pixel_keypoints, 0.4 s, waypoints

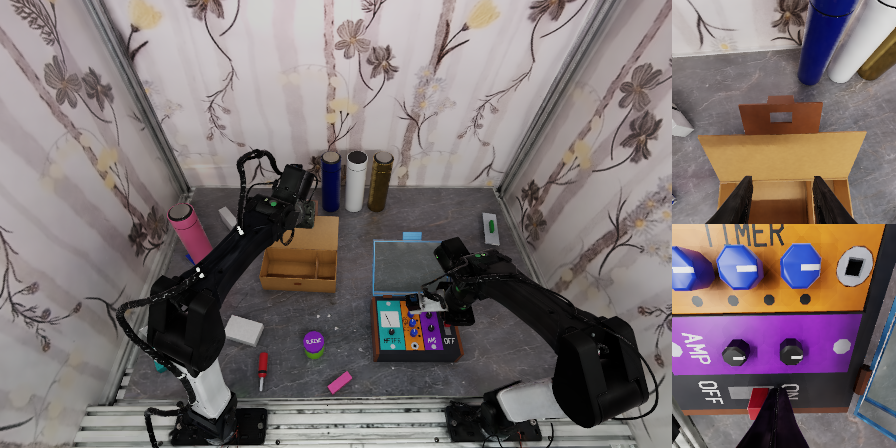R 276 233 840, -3 62 78, 2 -78 62, 2. L -98 -30 871, 4 -6 100, 100 7 -3, 45. Camera 882, 1 -62 -78

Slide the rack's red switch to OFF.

R624614492610654490608637495 L455485500474484500451482500
